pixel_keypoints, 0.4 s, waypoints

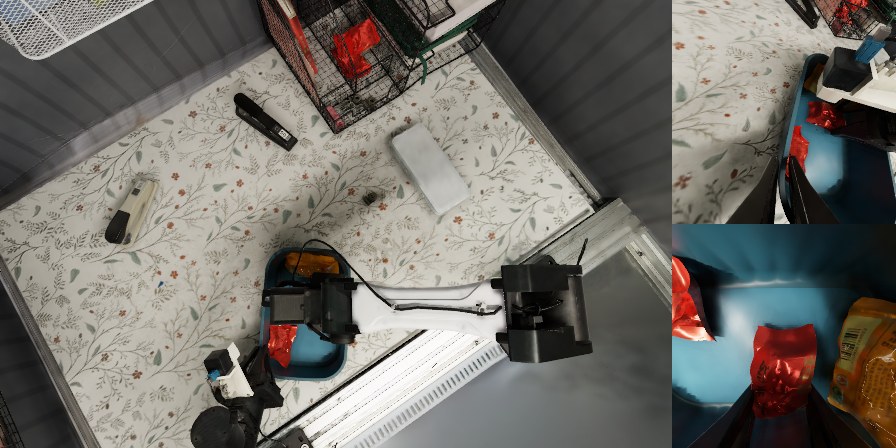R -27 152 734, -14 15 98, 6 -99 16, 43. L -140 241 676, 7 -63 77, 93 -24 -28, 9. Camera 774, 0 -16 -99

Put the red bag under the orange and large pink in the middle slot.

R496622379489638401491591400 L408794500431691501420694499
